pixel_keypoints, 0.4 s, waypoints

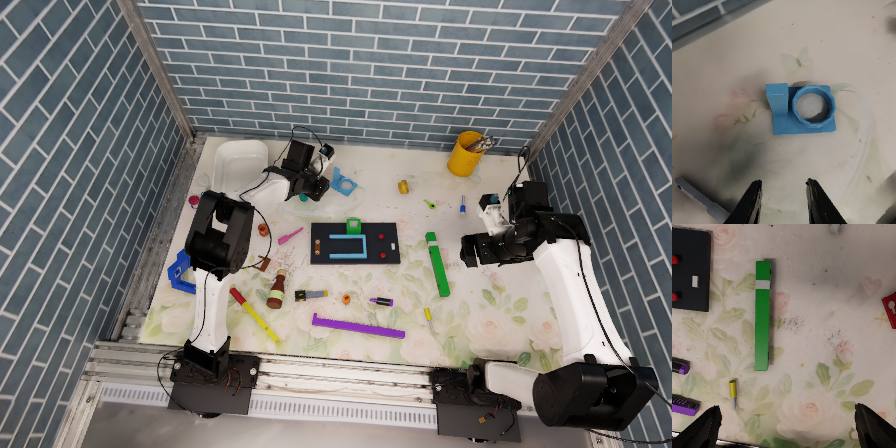R 337 66 802, -6 24 97, 99 -11 9, 92. L -44 -117 1042, 39 -5 92, 78 54 -30, 33. Camera 911, 2 -51 -86

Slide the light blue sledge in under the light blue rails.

R675529500 L473428514500435512484421512
